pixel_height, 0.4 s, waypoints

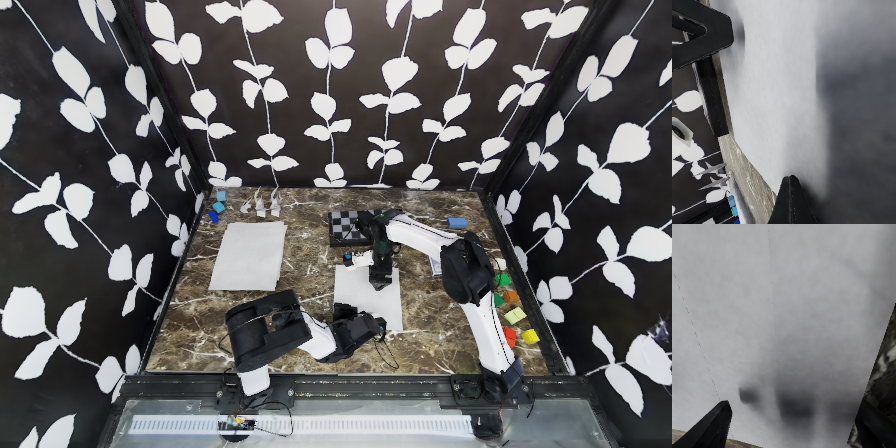R 150 865 464, 0 99 -15, 7 15 99, 87. L 45 873 364, 9 57 82, -5 82 -57, 0. Camera 885, 1 79 62, 100 -2 0

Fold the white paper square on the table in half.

R380277075500499500499 L345309003496502503500
